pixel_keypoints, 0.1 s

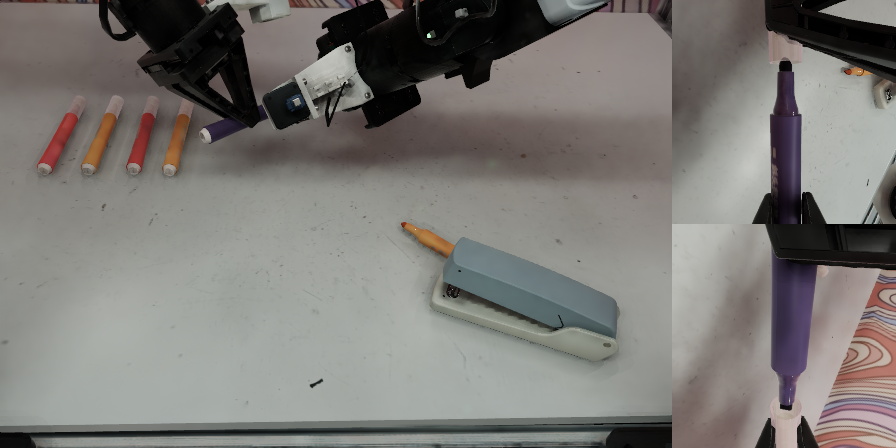R -11 -141 579, -54 3 84, -41 -88 -23, 14. L -88 -104 535, 53 69 50, 59 12 -80, 14. Camera 411, 3 -70 -71

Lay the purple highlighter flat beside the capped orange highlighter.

R549256483478318481471290487 L320169500412335511402337490
